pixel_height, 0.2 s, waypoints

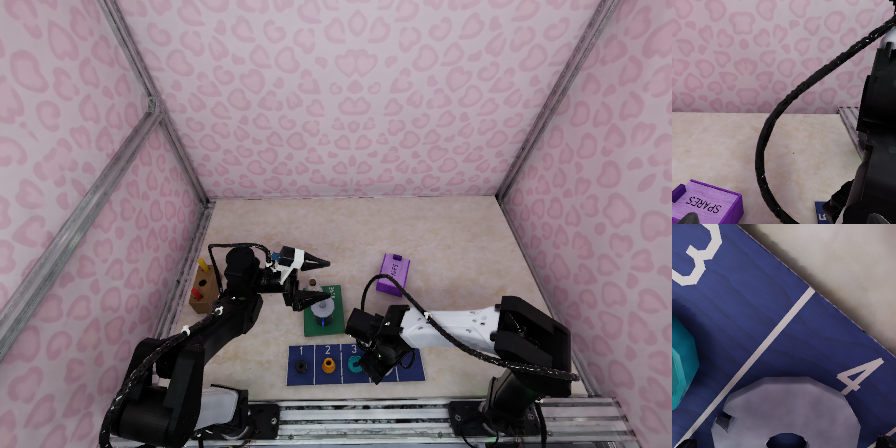R 115 860 243, 1 100 0, 76 -1 65, 80. L -32 628 359, 100 0 2, 2 0 -100, 79. Camera 884, -1 77 64, 100 1 0

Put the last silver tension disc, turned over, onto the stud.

R382362021500501500499 L325279255500500500501
